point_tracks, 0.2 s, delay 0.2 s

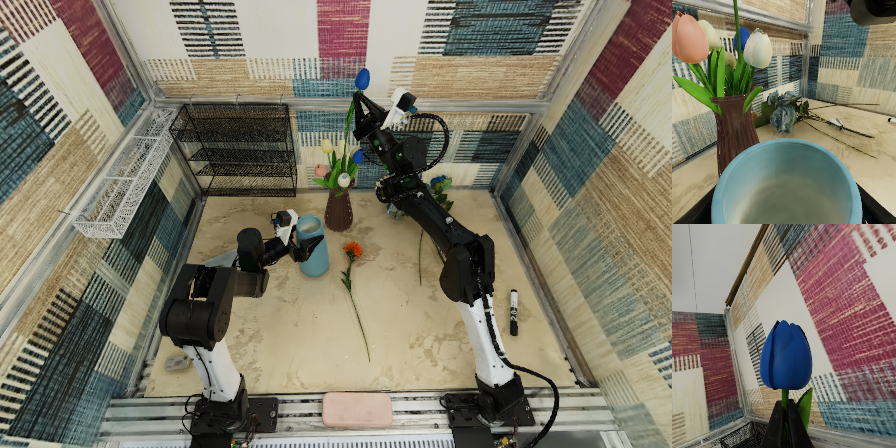R 53 -297 738, -51 -85 -11, 55 -43 71, 4. L -69 14 878, 81 -46 36, 58 63 -52, 77. Camera 884, 0 -62 -78
0: (383.6, 142.7, 0.751)
1: (355.8, 98.6, 0.729)
2: (360.9, 97.2, 0.746)
10: (273.6, 250.0, 0.835)
11: (321.0, 240.4, 0.853)
12: (302.3, 218.5, 0.903)

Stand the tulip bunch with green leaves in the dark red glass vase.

0: (381.4, 166.4, 0.831)
1: (357.5, 127.0, 0.791)
2: (360.3, 124.9, 0.806)
10: (273.6, 250.1, 0.835)
11: (316.8, 235.5, 0.864)
12: (306.1, 223.0, 0.892)
